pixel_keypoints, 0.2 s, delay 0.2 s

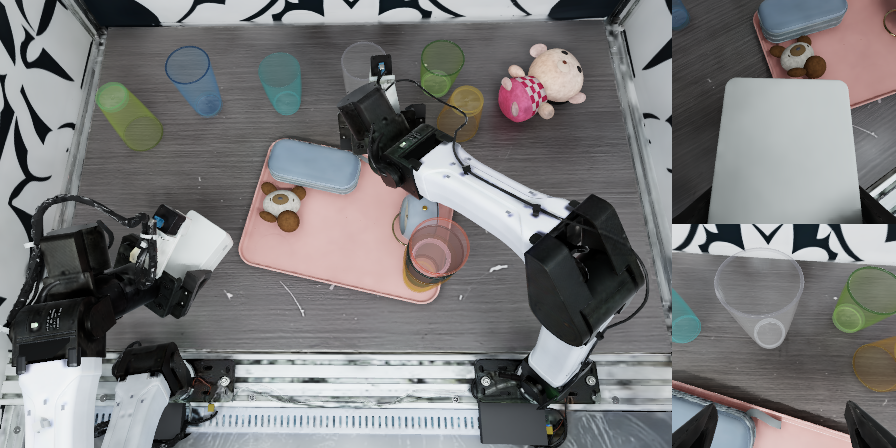R 76 -186 826, 1 -49 87, 100 -8 -6, 88. L -236 60 738, 36 -22 90, 84 50 -21, 78. Camera 873, -3 -31 -95

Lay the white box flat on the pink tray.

R583338468546290461614294458 L325559499406566488373499490
